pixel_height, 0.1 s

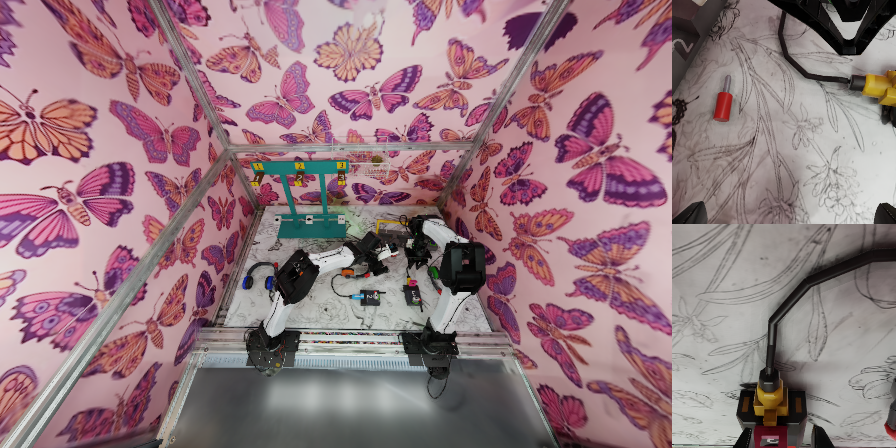R 335 799 389, -2 95 -32, 100 2 -3, 29. L 203 789 408, 69 71 13, 19 0 -98, 85. Camera 872, -2 78 63, 100 2 0

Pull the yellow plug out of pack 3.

R413272068490500499501 L388263081501505497501
